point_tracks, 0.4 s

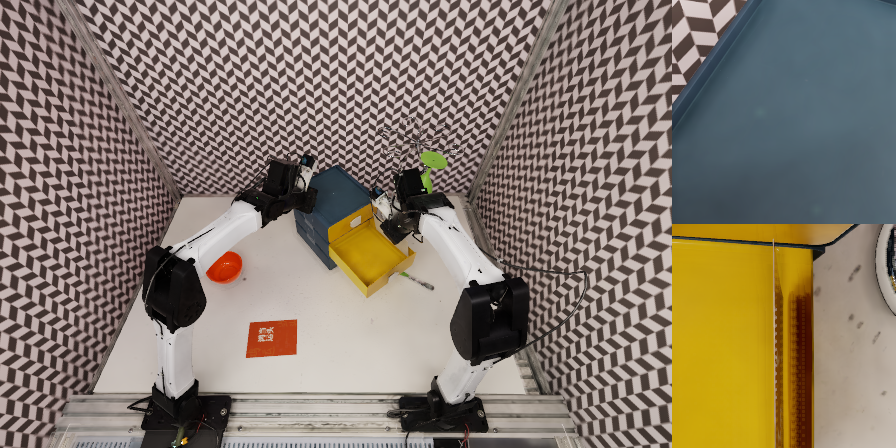R 159 12 856, -11 19 98, 76 -62 20, 1. L -72 -89 899, 40 -20 90, 88 36 -31, 5. Camera 870, -1 -64 -77
0: (407.3, 219.8, 0.739)
1: (390.3, 230.6, 0.854)
2: (395.6, 226.1, 0.858)
10: (289.7, 198.6, 0.792)
11: (315.2, 195.0, 0.895)
12: (307.9, 192.2, 0.903)

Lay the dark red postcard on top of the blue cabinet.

0: (410.6, 219.7, 0.717)
1: (391.4, 230.2, 0.832)
2: (396.3, 225.3, 0.836)
10: (288.6, 205.9, 0.801)
11: (313.1, 204.4, 0.907)
12: (306.0, 201.5, 0.915)
